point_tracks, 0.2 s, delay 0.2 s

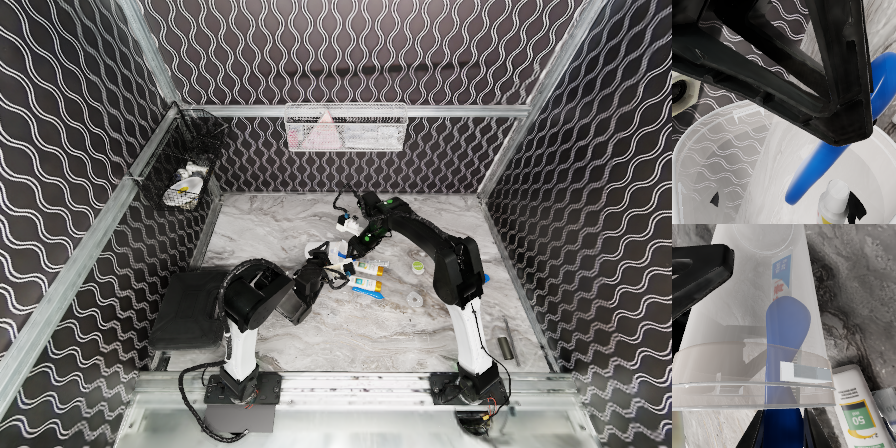R 51 105 922, -51 62 59, 57 -27 77, 23. L -18 100 943, 36 -60 72, 35 80 49, 76. Camera 886, 0 -63 -78
0: (372.7, 234.0, 0.851)
1: (347.8, 258.3, 0.906)
2: (354.8, 253.6, 0.939)
10: (316.1, 280.0, 0.857)
11: (335.7, 264.0, 0.966)
12: (325.4, 242.7, 0.919)

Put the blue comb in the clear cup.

0: (371.0, 231.2, 0.843)
1: (344.7, 254.5, 0.897)
2: (350.7, 250.5, 0.928)
10: (316.1, 279.2, 0.854)
11: (335.4, 261.7, 0.961)
12: (325.4, 242.2, 0.916)
